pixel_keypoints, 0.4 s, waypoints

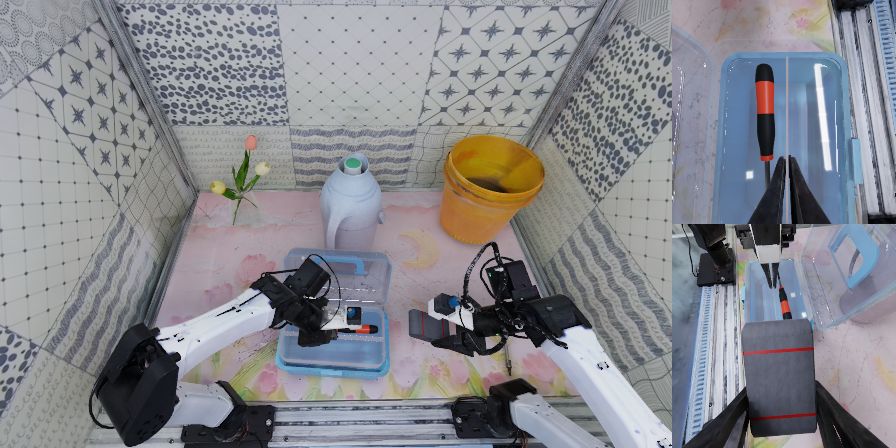R 221 229 726, -70 34 62, 16 -78 61, 54. L -9 264 793, 50 56 66, -6 78 -62, 2. Camera 885, 0 -63 -77

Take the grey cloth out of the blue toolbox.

R655644500601678505600637495 L468636502496676496497654507
